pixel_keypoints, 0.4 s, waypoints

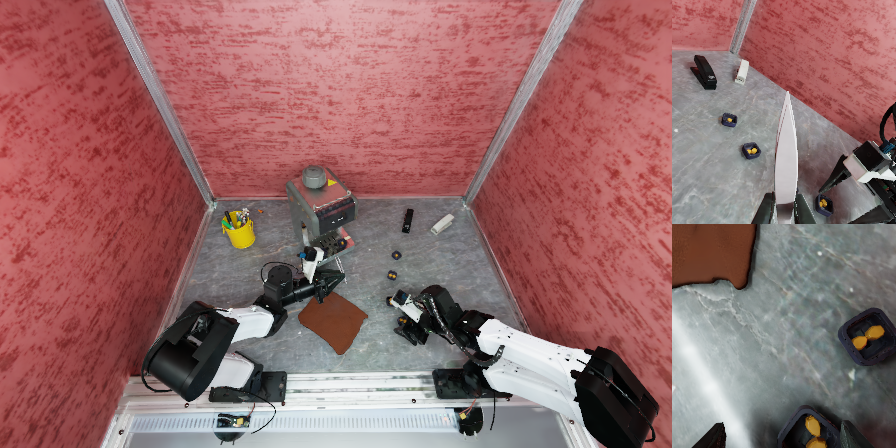R 204 303 836, -50 27 82, 54 -64 54, 57. L 10 148 784, 90 -26 36, 43 33 -84, 8. Camera 870, 1 -64 -77

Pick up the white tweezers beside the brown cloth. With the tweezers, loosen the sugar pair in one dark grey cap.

R577642497547628539572617504 L465598500505579505502574495
